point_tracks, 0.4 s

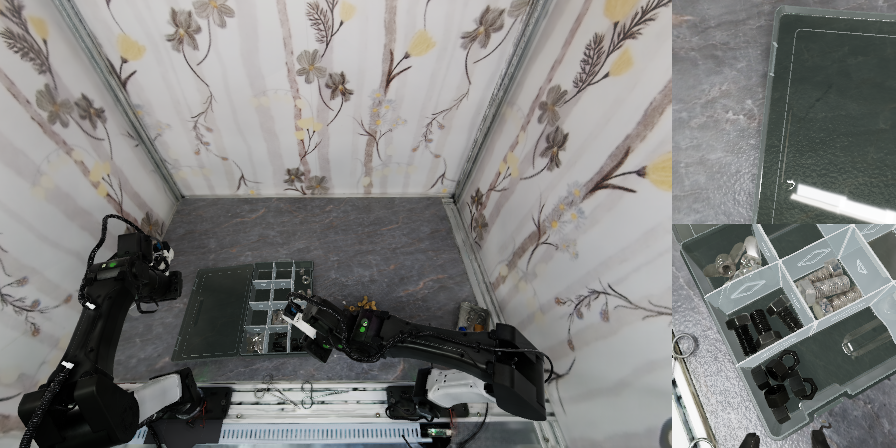R -72 287 747, -55 33 76, 44 -67 60, 22. L -438 182 793, -5 36 93, 99 -13 10, 20. Camera 887, 0 -64 -77
0: (333.5, 334.7, 0.656)
1: (303.5, 344.1, 0.735)
2: (311.7, 329.3, 0.760)
10: (149.9, 284.1, 0.682)
11: (181.8, 290.3, 0.796)
12: (166.2, 292.6, 0.791)

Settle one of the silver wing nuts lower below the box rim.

0: (343.8, 335.0, 0.656)
1: (310.4, 341.1, 0.734)
2: (318.1, 326.2, 0.759)
10: (149.9, 284.1, 0.682)
11: (181.7, 290.4, 0.796)
12: (166.3, 292.6, 0.792)
